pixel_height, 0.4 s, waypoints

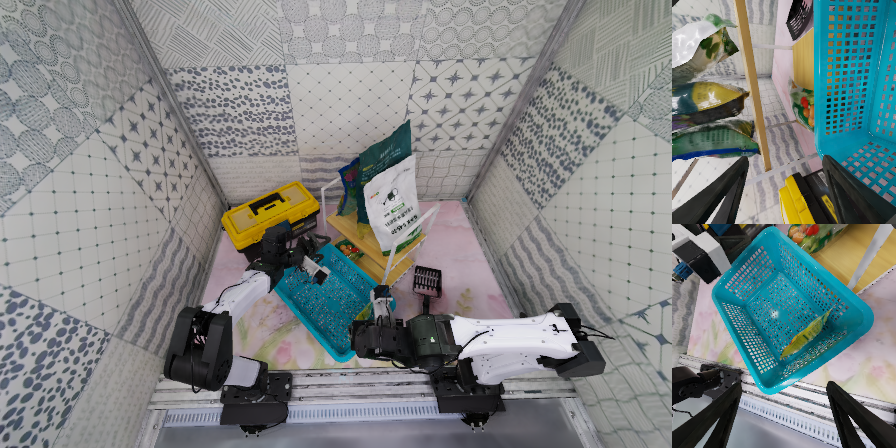R 73 691 211, -34 81 48, 94 32 13, 87. L -50 700 467, 78 37 51, -32 93 -19, 79. Camera 894, -1 78 63, 100 1 0

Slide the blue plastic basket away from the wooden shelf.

R369324191458544499501 L324249193499500500500
